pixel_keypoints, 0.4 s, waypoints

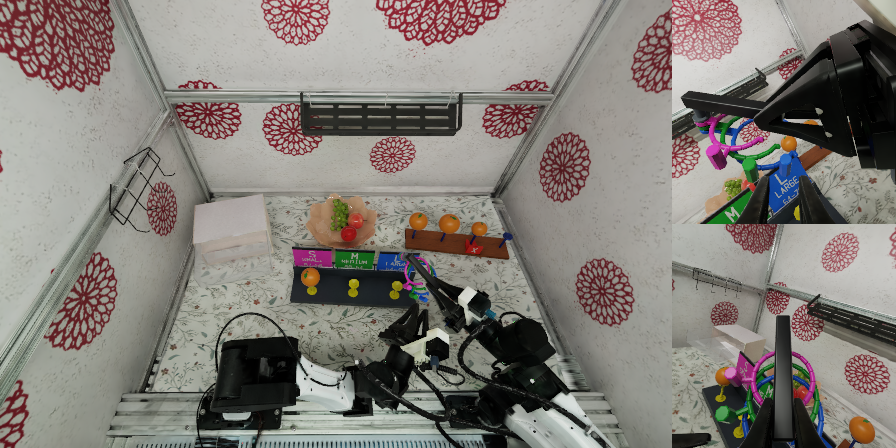R 213 132 660, -70 -64 31, 70 -68 19, 14. L 180 193 666, 48 -77 42, 80 58 16, 21. Camera 894, 0 -63 -78

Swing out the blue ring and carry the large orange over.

R646653499595596501601586497 L563705513591635515575618512
